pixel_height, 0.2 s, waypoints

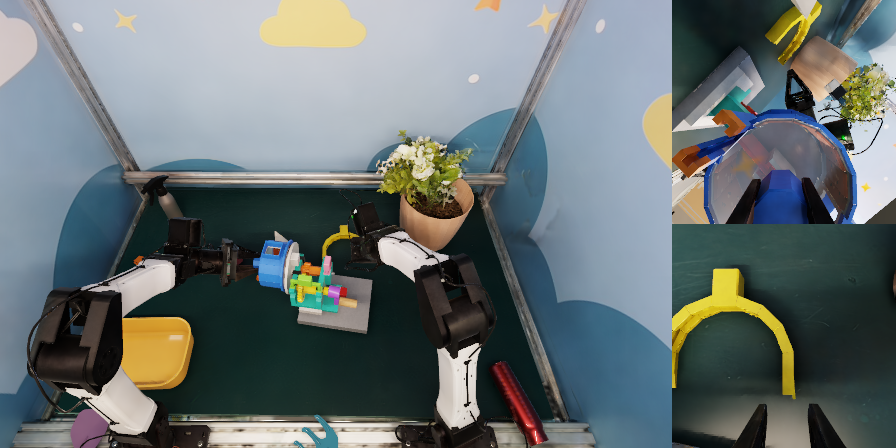R 94 839 581, -1 87 50, 100 0 3, 32. L -187 745 486, 91 35 23, 10 -72 68, 30. Camera 898, 0 77 63, 100 0 0

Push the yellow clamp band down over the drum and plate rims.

R368252060500500500499 L259264150499502500470
